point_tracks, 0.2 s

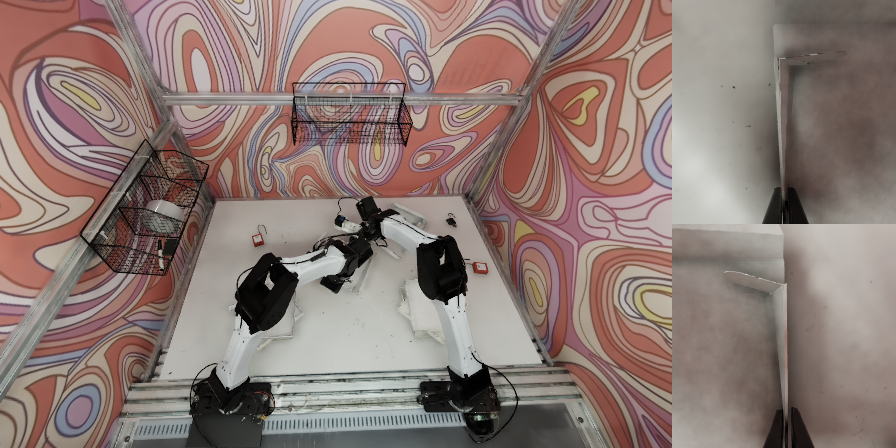R 60 78 1030, -41 38 83, 48 -69 55, 5. L -18 189 939, -24 36 90, 50 -76 43, 5. Camera 871, 1 -64 -77
0: (368.2, 233.6, 0.931)
1: (350.5, 247.4, 1.023)
2: (353.6, 242.5, 1.037)
10: (339.3, 272.6, 0.831)
11: (332.5, 276.5, 0.945)
12: (328.8, 282.6, 0.934)

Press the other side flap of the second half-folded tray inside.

0: (365.9, 235.6, 0.939)
1: (349.0, 249.7, 1.031)
2: (351.1, 245.7, 1.042)
10: (340.3, 274.4, 0.836)
11: (332.4, 279.8, 0.947)
12: (329.7, 284.8, 0.938)
